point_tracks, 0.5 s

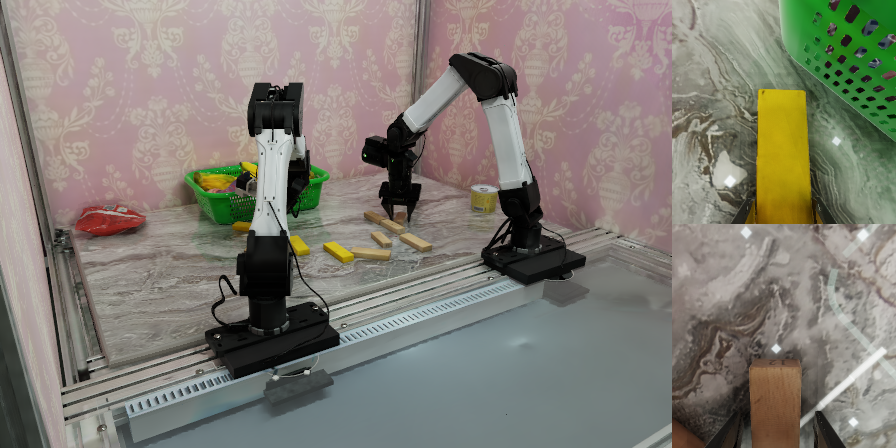R 171 -19 1388, 8 80 59, 96 9 -25, 43. L -192 5 1324, -56 60 58, 34 -47 82, 30. Camera 492, -1 -93 -36
0: (400.0, 178.3, 1.317)
1: (388.7, 215.9, 1.396)
2: (412.4, 217.9, 1.380)
10: (283.8, 196.2, 1.255)
11: (264.7, 221.3, 1.344)
12: (255.6, 230.6, 1.303)

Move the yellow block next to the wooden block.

0: (400.4, 165.9, 1.299)
1: (388.8, 205.0, 1.377)
2: (413.3, 206.8, 1.361)
10: (292.7, 185.0, 1.230)
11: (271.3, 212.9, 1.313)
12: (264.7, 219.5, 1.283)
